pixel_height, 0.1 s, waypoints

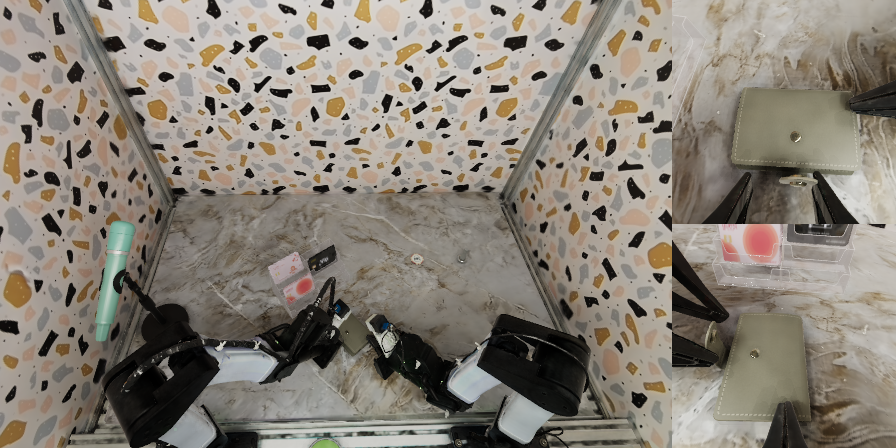R 102 860 359, -58 49 65, 74 -3 67, 0. L 7 853 363, 49 73 49, 71 0 -71, 41. Camera 893, 1 76 65, 100 -2 0

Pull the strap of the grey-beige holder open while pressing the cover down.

R370340044496494499500 L333344029499505501501
